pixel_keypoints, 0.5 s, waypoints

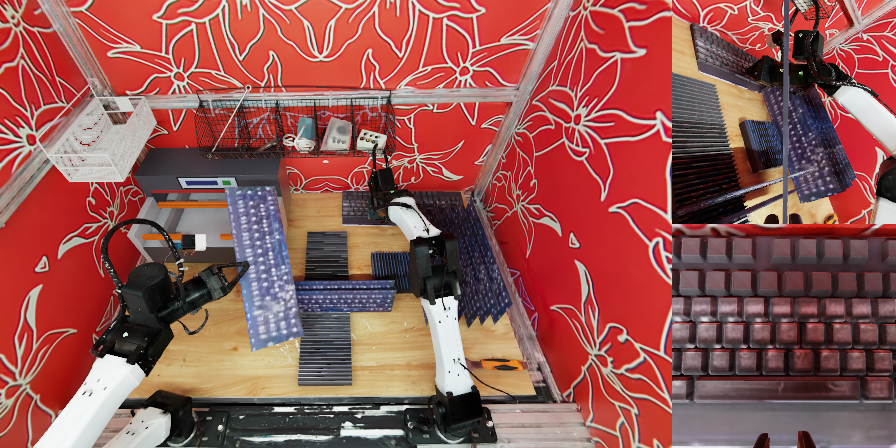R 154 -42 1092, 4 7 100, 100 -1 -4, 15. L -204 94 711, 71 -41 57, 51 -25 -82, 2. Camera 873, -2 -64 -76

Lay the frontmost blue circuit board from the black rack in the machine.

R549476500538482500552482500 L346602519382532519382536511
